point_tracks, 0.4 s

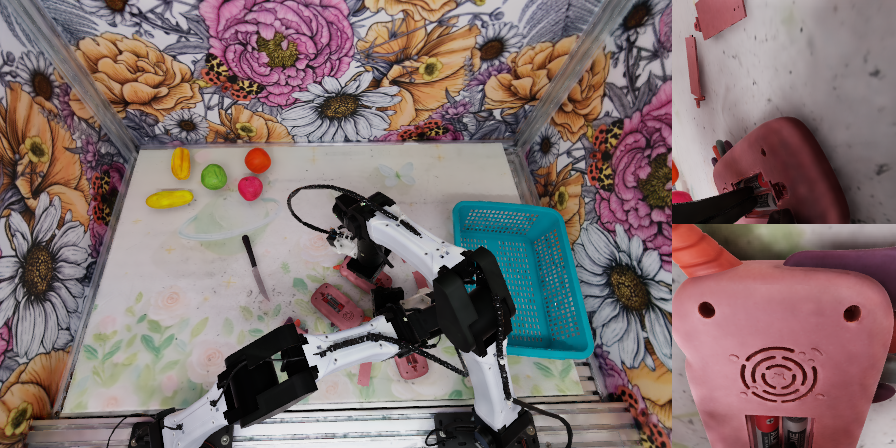R 83 121 858, 8 58 81, 59 -68 44, 3. L 104 156 839, -12 -35 93, 11 92 37, 0. Camera 843, 1 -48 -88
0: (370.5, 247.9, 0.761)
1: (367.9, 277.9, 0.853)
2: (373.0, 270.9, 0.863)
10: (394.1, 321.5, 0.727)
11: (380.6, 294.1, 0.842)
12: (380.1, 286.8, 0.835)

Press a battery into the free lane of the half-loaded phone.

0: (371.2, 244.3, 0.746)
1: (368.9, 274.7, 0.839)
2: (373.5, 268.4, 0.848)
10: (396.5, 321.9, 0.707)
11: (382.4, 293.7, 0.822)
12: (381.9, 286.2, 0.815)
